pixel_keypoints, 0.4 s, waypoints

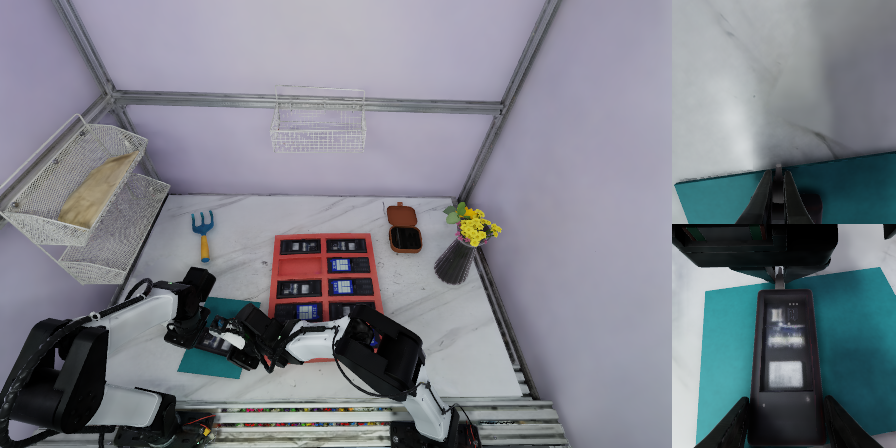R -260 318 821, -70 32 64, 25 -72 64, 55. L -387 295 837, -29 58 76, 24 -72 65, 9. Camera 862, 3 -65 -76

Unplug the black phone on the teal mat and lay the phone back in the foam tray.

R431681511405706522415673510 L343642505339658493336668500
